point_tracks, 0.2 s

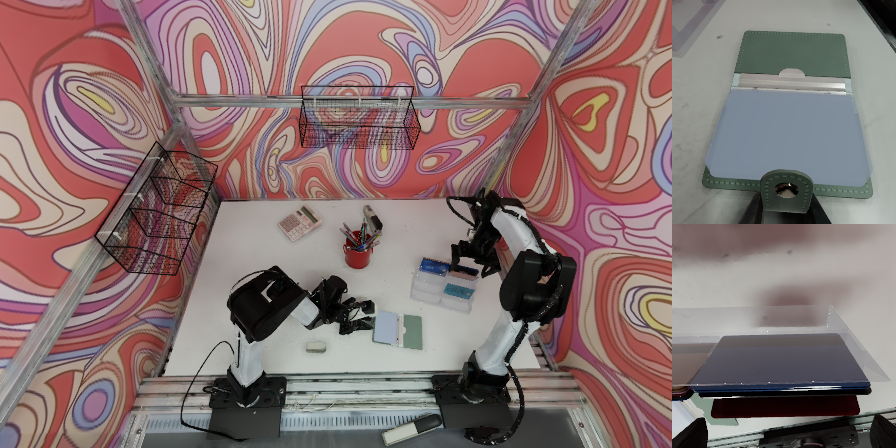R 412 146 859, -6 78 63, 96 22 -19, 89. L 105 316 873, 85 40 34, -9 75 -65, 21. Camera 888, 1 -63 -77
0: (482.7, 242.6, 0.784)
1: (449.6, 266.4, 0.869)
2: (486.1, 275.2, 0.849)
10: (336.7, 312.7, 0.832)
11: (368.9, 329.9, 0.860)
12: (369.0, 317.2, 0.886)

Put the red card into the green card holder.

0: (482.5, 242.7, 0.783)
1: (449.2, 266.0, 0.870)
2: (485.9, 275.0, 0.850)
10: (336.8, 312.8, 0.832)
11: (368.9, 328.8, 0.862)
12: (369.0, 318.3, 0.884)
